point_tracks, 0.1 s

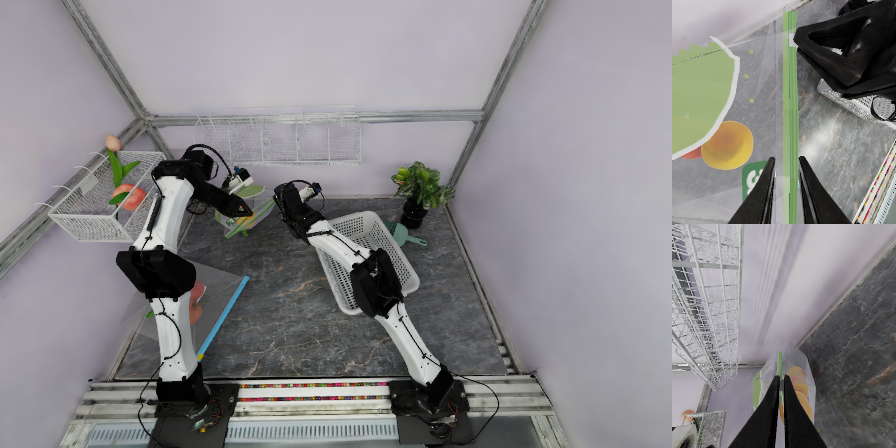R -180 -101 839, -37 -48 80, 36 72 60, 7. L -292 -40 784, 53 34 78, 70 35 -63, 21. Camera 791, 0 -64 -77
0: (292.2, 209.7, 0.744)
1: (282.5, 191.8, 0.831)
2: (286.3, 198.0, 0.848)
10: (212.3, 195.9, 0.691)
11: (249.5, 213.8, 0.771)
12: (243.6, 209.8, 0.797)

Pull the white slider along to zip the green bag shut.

0: (287.2, 212.0, 0.735)
1: (277.6, 194.1, 0.822)
2: (280.7, 199.0, 0.836)
10: (213.5, 195.8, 0.690)
11: (250.3, 213.4, 0.772)
12: (245.3, 209.9, 0.795)
